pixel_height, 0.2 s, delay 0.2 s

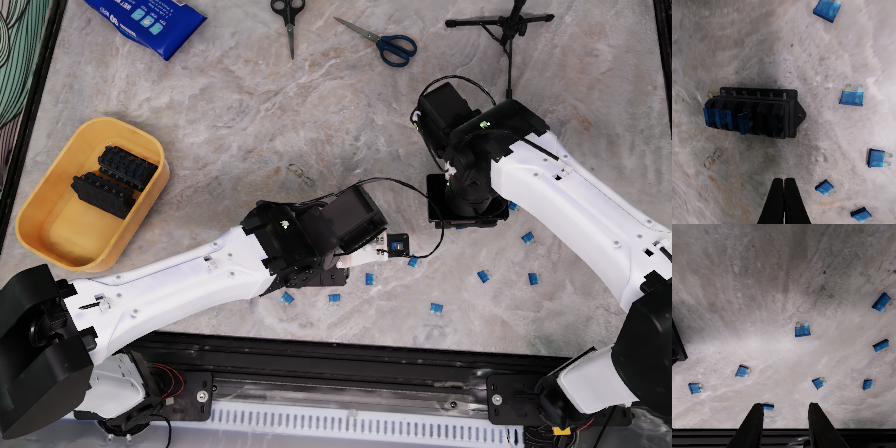R 153 744 249, 4 100 0, 100 -4 1, 30. L -27 771 218, 15 93 33, 3 32 -95, 0. Camera 845, -3 95 31, 100 3 0

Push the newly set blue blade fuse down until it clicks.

R459218107499498501499 L345257069545491517500
